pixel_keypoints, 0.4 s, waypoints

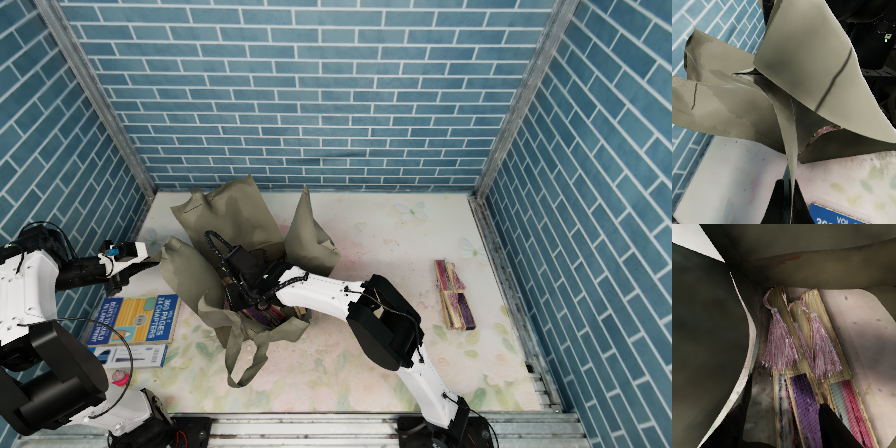R -244 182 884, -51 28 81, 79 -21 57, 51. L -398 83 757, 69 -7 72, 33 92 -22, 5. Camera 880, 1 -64 -77

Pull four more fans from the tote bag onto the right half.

R426597512399622504414622484 L252571500319563501317551499
